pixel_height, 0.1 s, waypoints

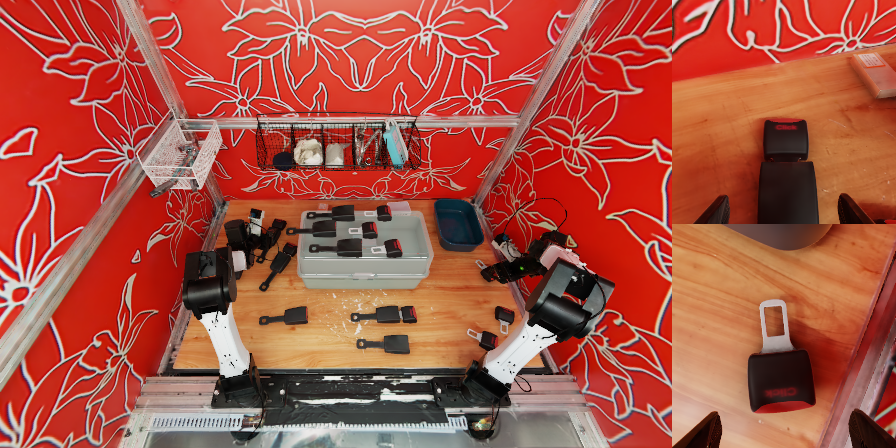R 568 823 485, -12 91 40, 93 -4 37, 73. L -270 808 653, 26 43 86, 96 0 -29, 65. Camera 887, 0 76 65, 100 0 0

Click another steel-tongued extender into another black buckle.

R500270063500500500501 L262229101495500499501
